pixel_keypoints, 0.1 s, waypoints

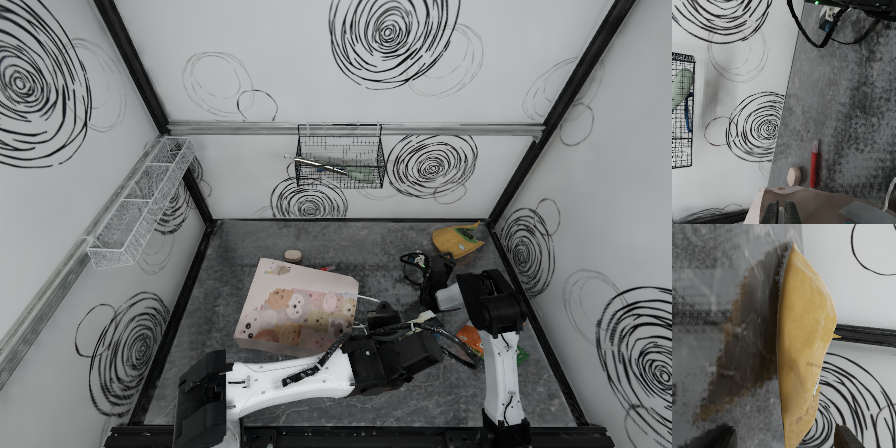R 392 131 1046, 55 -40 73, 16 -81 -56, 52. L 113 193 685, 12 -41 90, 19 90 38, 4. Camera 892, 1 -67 -74

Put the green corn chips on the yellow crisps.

R599583490605568494613541488 L550685505549629503548621507
